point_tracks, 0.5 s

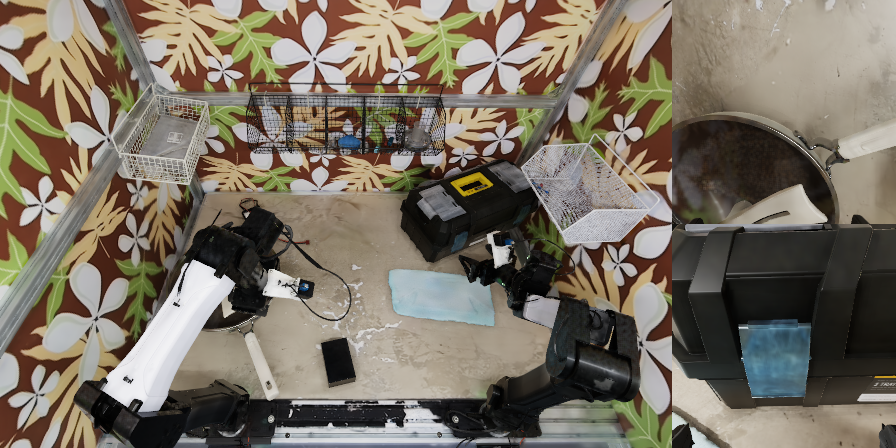R 399 86 917, -38 -45 81, 92 -28 27, 95. L -155 148 694, 2 45 89, -15 88 -44, 70. Camera 887, 0 -63 -78
0: (510.3, 278.8, 0.819)
1: (459.5, 260.5, 0.901)
2: (491.9, 248.0, 0.932)
10: (249.5, 275.2, 0.587)
11: (258.6, 313.4, 0.674)
12: (269.1, 272.6, 0.714)

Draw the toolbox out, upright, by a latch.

0: (510.8, 276.4, 0.814)
1: (459.1, 258.3, 0.892)
2: (491.0, 244.0, 0.924)
10: (249.5, 275.2, 0.587)
11: (258.6, 313.3, 0.674)
12: (269.1, 272.7, 0.714)
